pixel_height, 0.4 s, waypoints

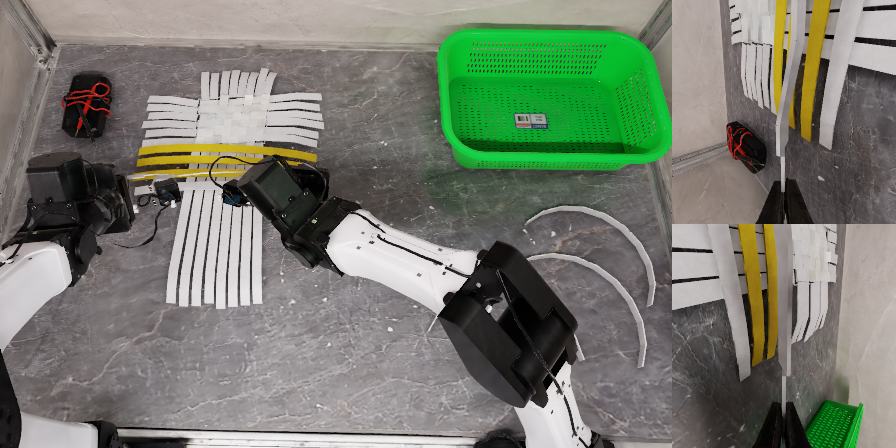R -44 772 414, -3 65 76, 11 -76 64, 1. L -335 772 413, 1 66 75, 12 75 -65, 1. Camera 859, 1 92 40, 100 -1 0

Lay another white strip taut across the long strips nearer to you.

R325186077499490480499 L101185085499508519499
